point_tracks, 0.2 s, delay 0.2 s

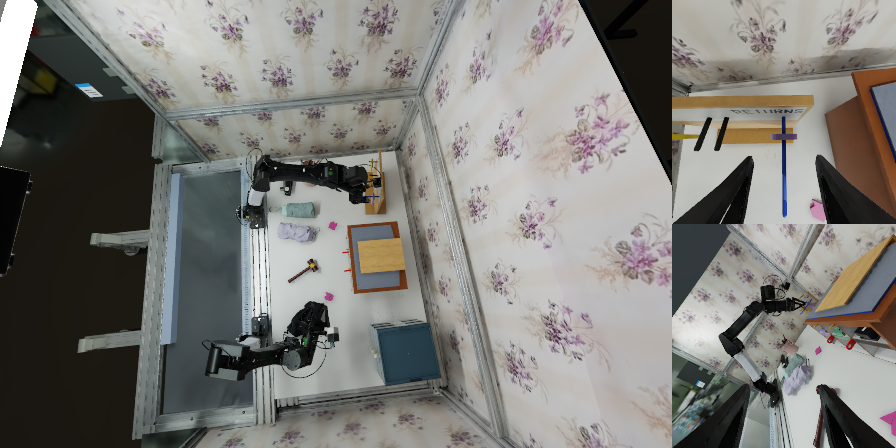R -64 310 990, 27 -94 21, 58 33 74, 67. L 135 -128 1151, 65 21 73, 0 96 -28, 62. Camera 1279, 0 -27 -96
0: (309.3, 341.2, 0.965)
1: (311.0, 306.6, 0.958)
2: (325.9, 308.9, 1.023)
10: (350.4, 185.5, 1.063)
11: (367.7, 203.1, 1.140)
12: (367.1, 185.5, 1.162)

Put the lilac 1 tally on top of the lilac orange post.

0: (308.7, 342.0, 0.952)
1: (309.5, 306.9, 0.944)
2: (326.5, 309.4, 1.004)
10: (350.3, 185.5, 1.063)
11: (367.7, 203.2, 1.140)
12: (367.1, 185.4, 1.162)
